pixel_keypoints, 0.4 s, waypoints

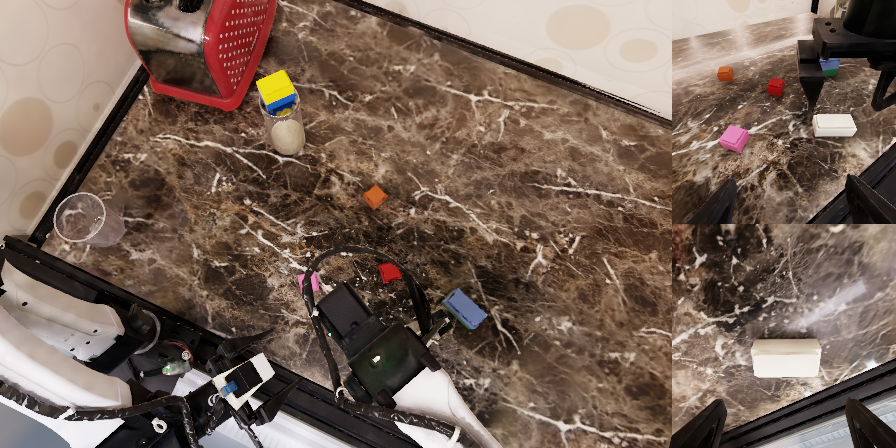R 56 208 667, 0 26 96, 52 82 -23, 87. L -85 201 641, 77 -40 50, 55 81 -20, 77. Camera 771, -1 -25 -97

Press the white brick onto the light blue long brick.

R543704501517651501556749500 L368777501461747498425658500
